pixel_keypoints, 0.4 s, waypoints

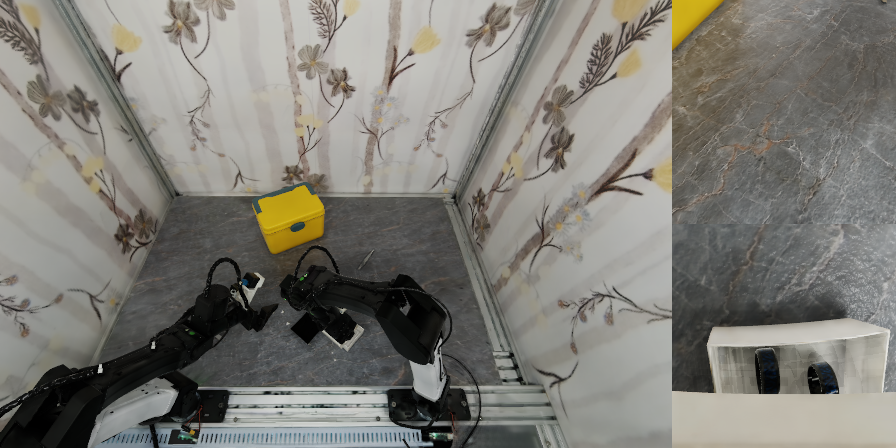R 9 290 839, 30 60 74, 71 37 -60, 72. L -208 214 865, 54 -17 82, 77 49 -40, 87. Camera 888, 1 -64 -77

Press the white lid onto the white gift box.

R495632505498644502519669508 L394637500442628498415593502
